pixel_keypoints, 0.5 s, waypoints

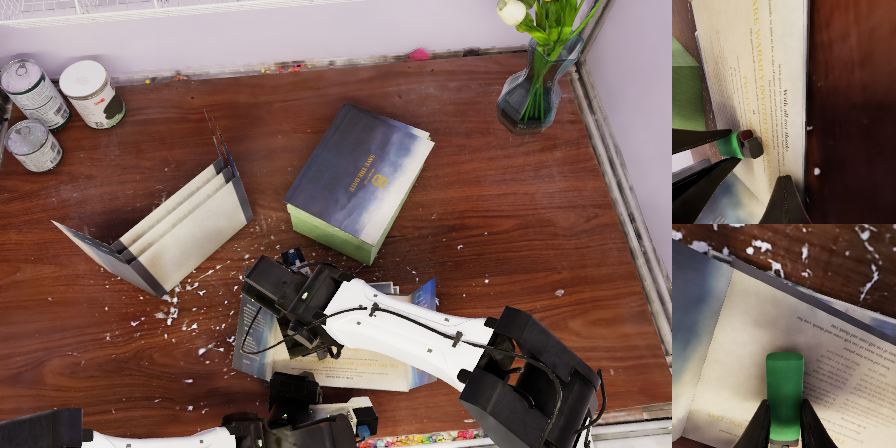R -30 165 857, -5 29 95, 94 -32 14, 23. L -44 233 835, 18 -30 94, -7 94 32, 0. Camera 874, -2 -43 -90

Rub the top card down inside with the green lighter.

R530646498526668500538662493 L441815511458754513459737515
